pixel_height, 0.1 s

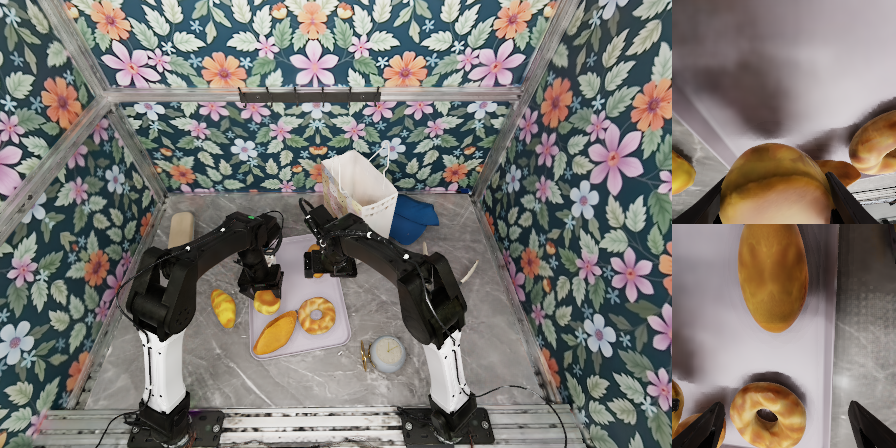R -26 800 476, -18 97 13, 98 17 12, 90. L -186 830 424, 14 96 -26, 99 -15 -1, 61. Camera 893, 0 77 63, 100 0 0

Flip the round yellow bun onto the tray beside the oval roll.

R323271113506500522501 L267290103505499485494
